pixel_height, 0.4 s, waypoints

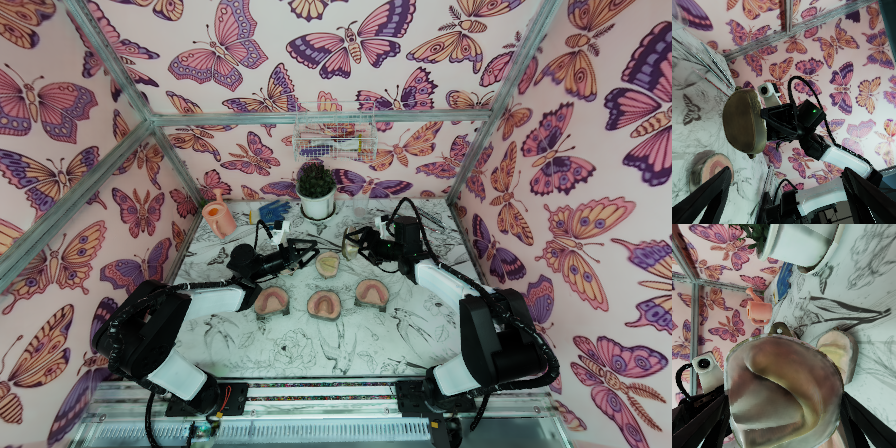R 54 628 436, -80 39 46, 44 90 0, 89. L -69 571 382, 93 -10 34, 2 -94 -34, 95. Camera 798, -1 77 64, 100 1 0

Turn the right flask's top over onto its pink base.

R349236225521498527472 L321247231491501493501
